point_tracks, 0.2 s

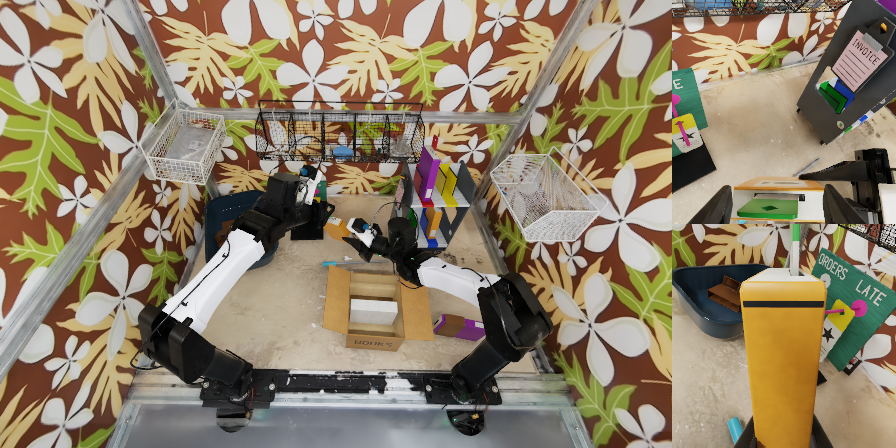R 38 36 846, -80 -24 55, 46 -83 32, 25. L -35 -47 760, 55 -20 81, 83 23 -50, 53. Camera 880, 1 -63 -77
0: (383.3, 246.7, 0.780)
1: (345.1, 241.9, 0.839)
2: (351.6, 229.7, 0.853)
10: (294.4, 214.2, 0.662)
11: (334.4, 209.6, 0.742)
12: (313.0, 204.2, 0.778)

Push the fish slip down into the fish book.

0: (383.1, 246.9, 0.780)
1: (346.5, 238.7, 0.841)
2: (349.4, 233.2, 0.848)
10: (292.1, 215.0, 0.656)
11: (332.8, 210.2, 0.735)
12: (311.0, 204.7, 0.772)
